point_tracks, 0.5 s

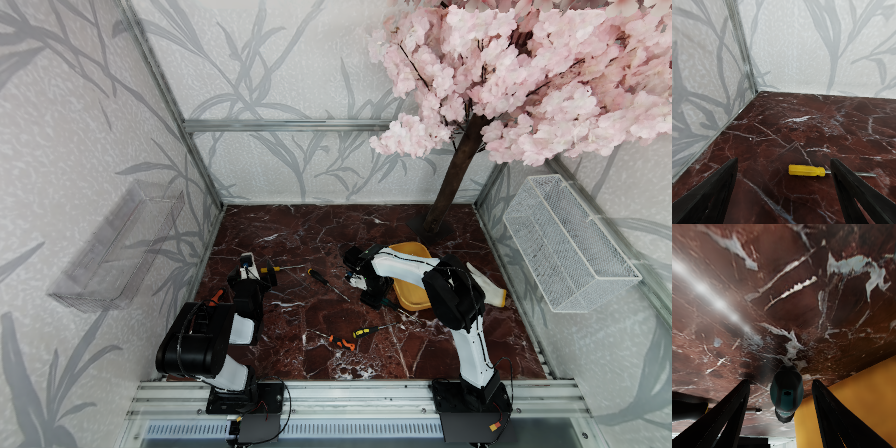R 148 255 934, 23 63 74, 54 -72 44, 63. L -273 140 906, -22 -59 77, 97 -15 17, 95. Camera 900, 0 -64 -77
0: (375.2, 282.5, 0.845)
1: (373.8, 309.6, 0.916)
2: (385.3, 289.1, 0.953)
10: (253.0, 295.5, 0.814)
11: (271.0, 263.6, 0.916)
12: (235.2, 269.6, 0.897)

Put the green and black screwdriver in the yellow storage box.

0: (375.2, 282.2, 0.845)
1: (376.8, 303.8, 0.926)
2: (382.4, 293.6, 0.943)
10: (253.0, 295.5, 0.813)
11: (271.0, 263.6, 0.916)
12: (235.2, 269.6, 0.896)
